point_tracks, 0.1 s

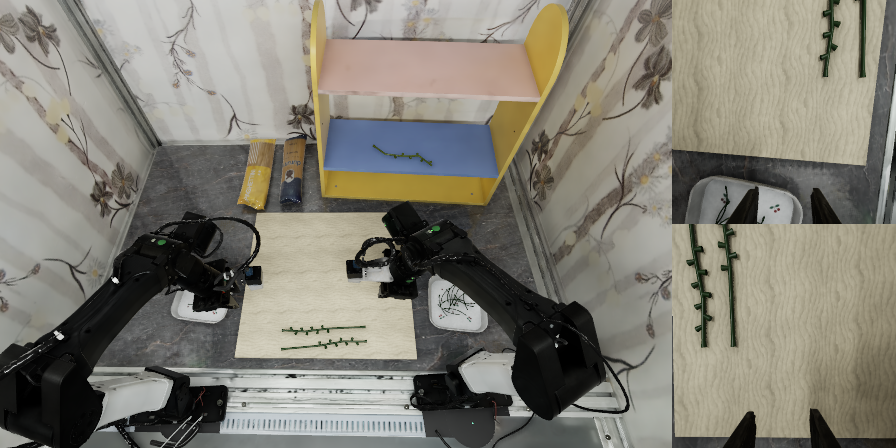R 103 142 833, -34 49 80, -3 -86 52, 31. L -226 163 827, 37 48 79, 6 84 -54, 33. Camera 894, -3 -54 -84
0: (408.9, 265.9, 0.737)
1: (383.5, 298.8, 0.820)
2: (381.4, 277.0, 0.847)
10: (198.0, 277.8, 0.732)
11: (232.8, 309.4, 0.813)
12: (234.8, 286.8, 0.841)

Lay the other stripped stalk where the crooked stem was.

0: (410.0, 264.7, 0.735)
1: (385.3, 298.9, 0.817)
2: (382.9, 276.9, 0.845)
10: (198.0, 277.9, 0.732)
11: (232.8, 309.6, 0.812)
12: (234.8, 286.8, 0.841)
